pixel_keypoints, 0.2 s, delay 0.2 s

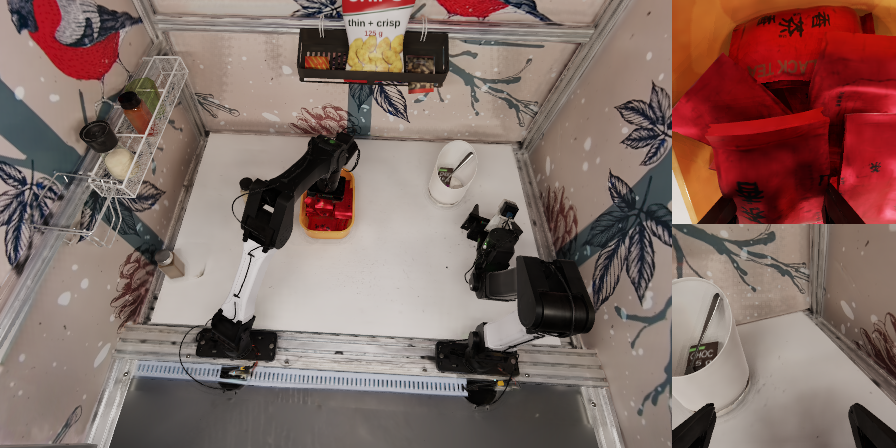R 430 -27 992, 34 -71 62, 93 35 -11, 85. L -35 -79 1095, -12 39 91, 99 15 7, 50. Camera 974, 0 -51 -86

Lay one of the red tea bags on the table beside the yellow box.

R652534500 L486415452499452450478450460
